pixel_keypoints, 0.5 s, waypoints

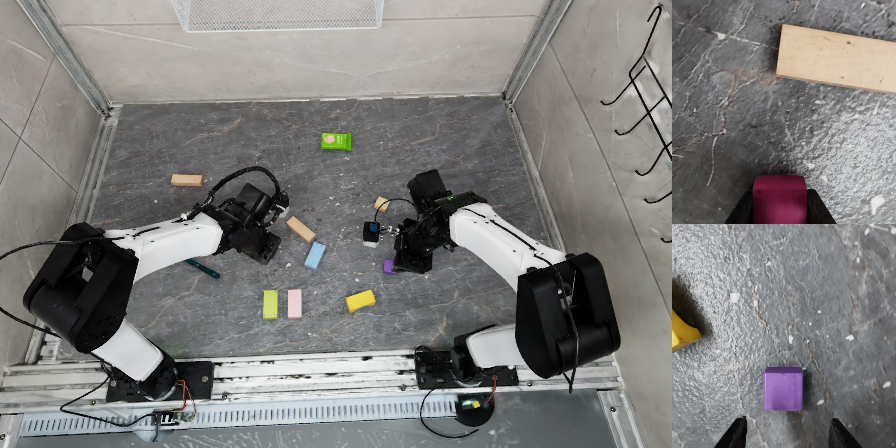R 136 75 873, -34 41 85, 14 -87 48, 48. L -160 52 923, 17 20 97, 84 49 -25, 29. Camera 862, 1 -47 -88

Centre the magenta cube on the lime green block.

R590520500561571502563532498 L414570367439575392420570383
